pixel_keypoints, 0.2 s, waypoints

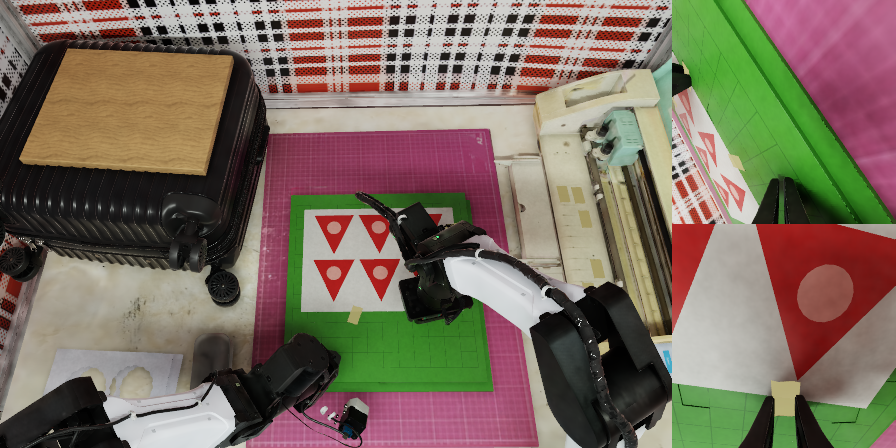R 156 146 909, 4 46 88, 98 -20 6, 17. L -5 219 879, 50 -7 86, -52 77 37, 3. Camera 902, -4 -46 -89

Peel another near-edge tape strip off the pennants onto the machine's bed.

R601598517587641514599637513 L455739501491712502499698503
